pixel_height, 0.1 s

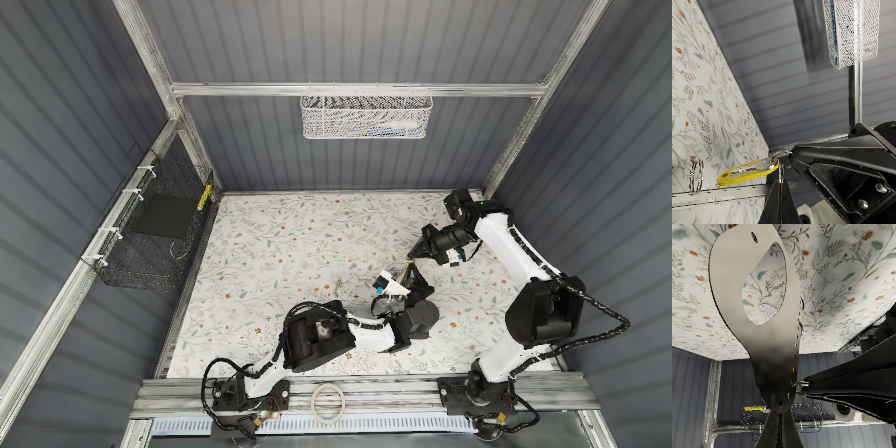R 219 703 426, -69 73 -2, -5 -7 -100, 2. L 218 723 398, 10 0 100, 29 -96 -3, 2. Camera 900, 0 79 61, 100 0 0

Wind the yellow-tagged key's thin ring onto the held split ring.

R413255198500500500498 L406272148494494527498
